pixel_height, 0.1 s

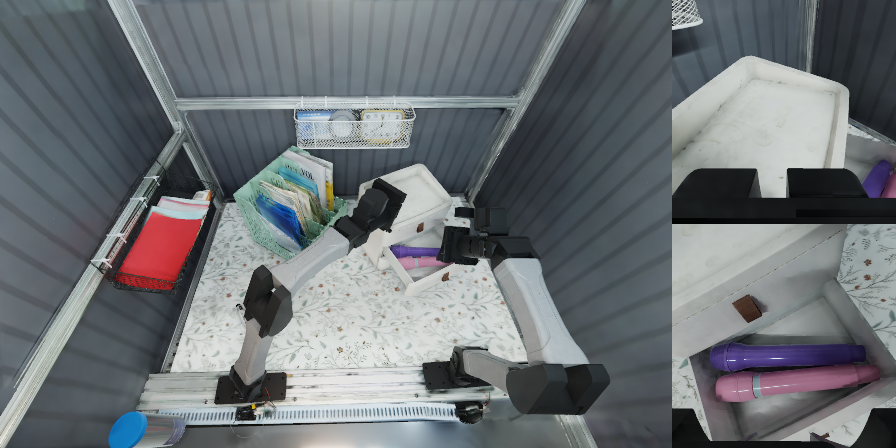R 321 682 398, -16 80 58, 98 19 1, 44. L 173 644 534, 65 34 68, 72 1 -70, 0. Camera 899, -1 79 62, 100 1 0

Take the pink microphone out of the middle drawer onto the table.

R442258204484548508501 L390223225494499505500
